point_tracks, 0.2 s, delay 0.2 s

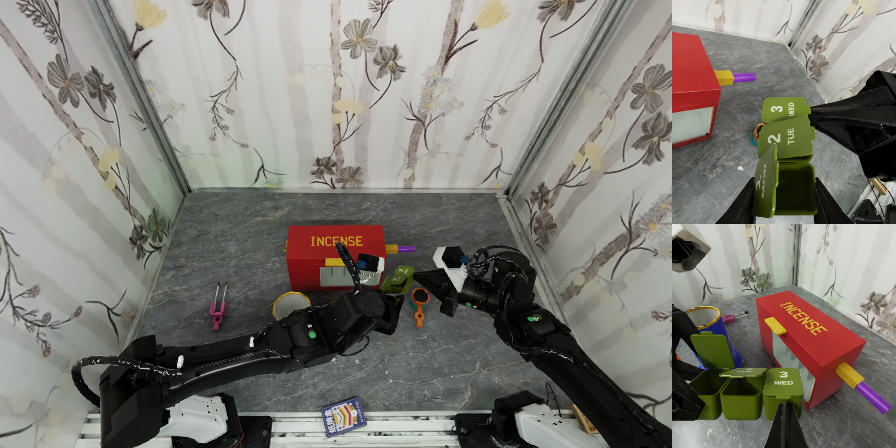R 183 117 751, -83 -20 51, 50 -67 55, 0. L 117 155 729, 64 -20 74, 76 6 -64, 39. Camera 891, 1 -63 -77
0: (477.2, 294.5, 0.689)
1: (418.1, 281.2, 0.745)
2: (421.4, 274.2, 0.756)
10: (357.9, 320.5, 0.640)
11: (403.9, 300.1, 0.710)
12: (379.6, 294.6, 0.748)

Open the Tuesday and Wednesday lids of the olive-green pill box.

0: (475.3, 299.5, 0.683)
1: (413.4, 291.0, 0.732)
2: (421.6, 274.1, 0.759)
10: (358.1, 320.4, 0.640)
11: (403.0, 299.8, 0.712)
12: (380.7, 294.7, 0.746)
